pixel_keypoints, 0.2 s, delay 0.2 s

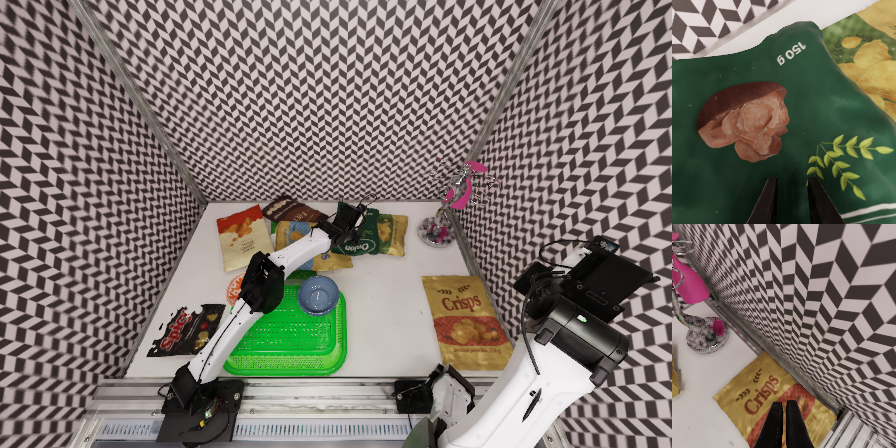R 432 116 479, 59 -7 81, 70 55 -46, 1. L 73 29 935, 34 -2 94, 83 48 -29, 21. Camera 793, -1 -64 -77

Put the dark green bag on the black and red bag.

R721613500707580497714587503 L508514507522518504512507508
